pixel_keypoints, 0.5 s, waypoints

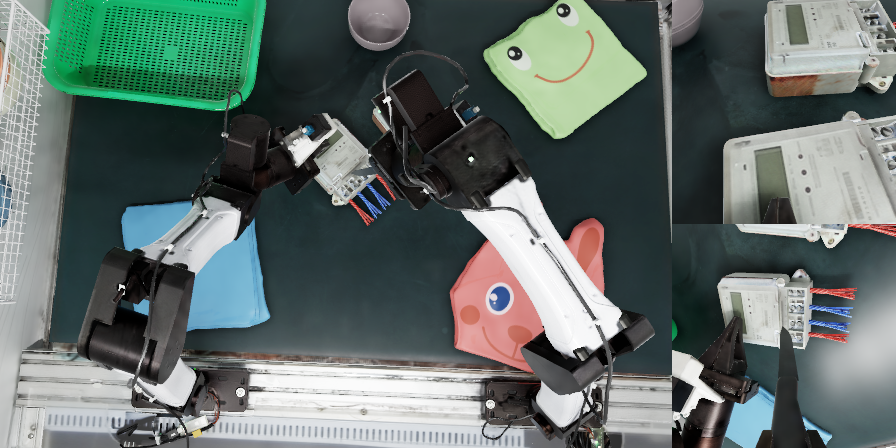R 75 -80 733, -25 -5 97, 64 75 20, 18. L -25 -135 903, 69 -38 62, 54 84 -9, 0. Camera 940, 0 -13 -99

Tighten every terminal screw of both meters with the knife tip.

R603400485564409492577403486 L434421505488399508482386509
